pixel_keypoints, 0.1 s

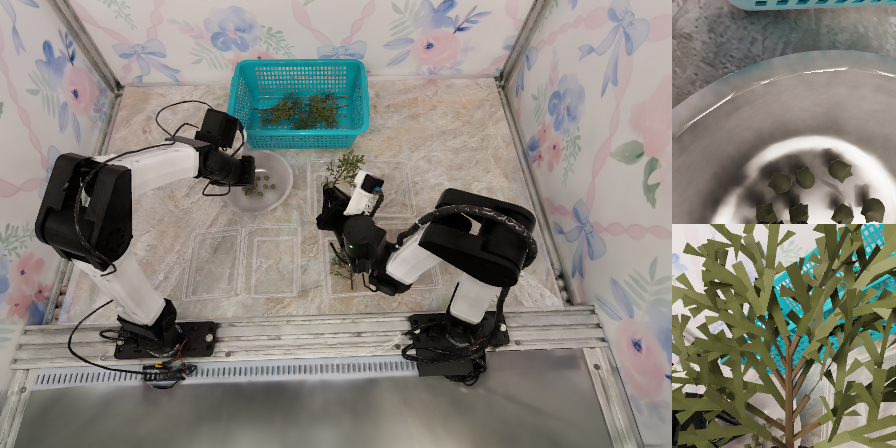R -13 -73 829, -36 -78 50, 74 9 67, 7. L -221 -118 952, 19 4 98, 98 1 -19, 13. Camera 838, 0 -46 -89

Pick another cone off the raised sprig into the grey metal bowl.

R515516500490448503498451497 L390415498417427500409427497
